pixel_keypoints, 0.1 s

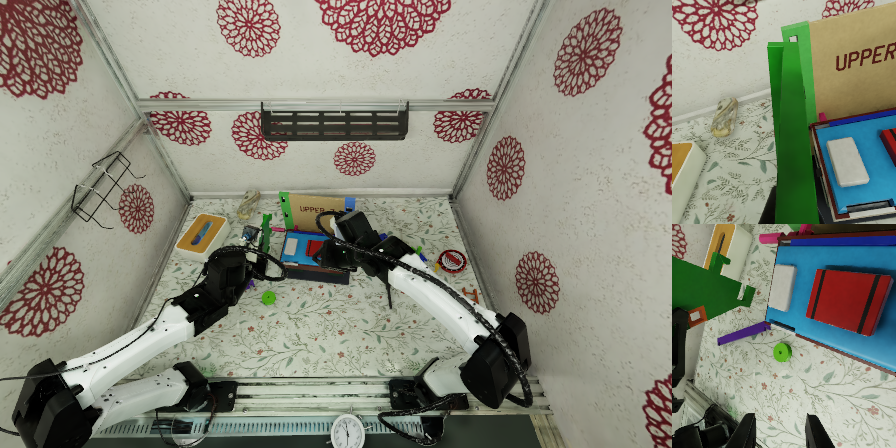R -38 91 751, -62 15 77, 78 24 58, 27. L -212 62 781, 16 -52 84, 96 29 -1, 8. Camera 879, 0 -64 -77

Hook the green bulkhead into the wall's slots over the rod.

R513547521476540516492538525 L413559533434520530427519532
